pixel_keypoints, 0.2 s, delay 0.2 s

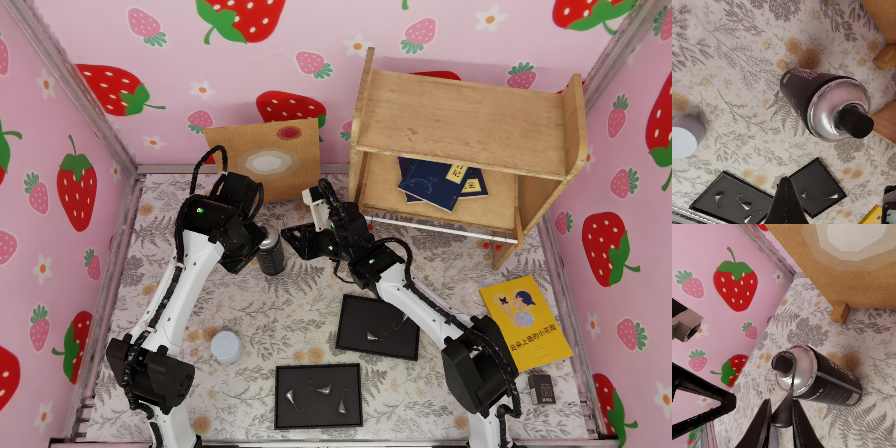R -101 20 966, -83 -17 54, 56 -12 82, 18. L -183 63 947, 7 29 95, 69 -71 17, 0. Camera 1085, 0 -47 -88

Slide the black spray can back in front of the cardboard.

R529547452477524459482522446 L401518502434517508395560497
